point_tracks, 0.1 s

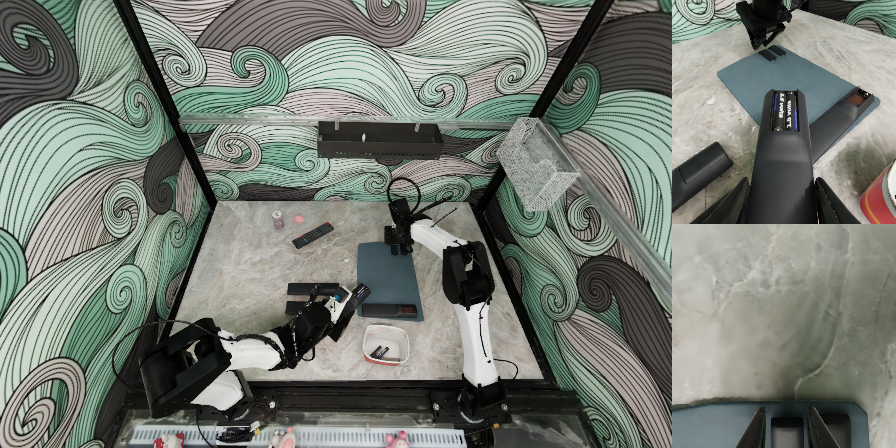R 221 59 1093, -1 23 97, 100 3 0, 30. L 26 248 845, 60 -21 77, 73 53 -42, 44. Camera 901, 2 -64 -77
0: (401.5, 233.2, 0.976)
1: (387.7, 239.2, 1.092)
2: (400.7, 239.6, 1.093)
10: (318.4, 328.5, 0.752)
11: (353.1, 315.7, 0.831)
12: (336.7, 301.3, 0.858)

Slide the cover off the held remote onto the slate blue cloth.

0: (402.2, 230.6, 0.966)
1: (388.4, 236.9, 1.083)
2: (401.3, 237.3, 1.083)
10: (318.4, 328.6, 0.752)
11: (347.2, 310.7, 0.841)
12: (342.1, 306.2, 0.849)
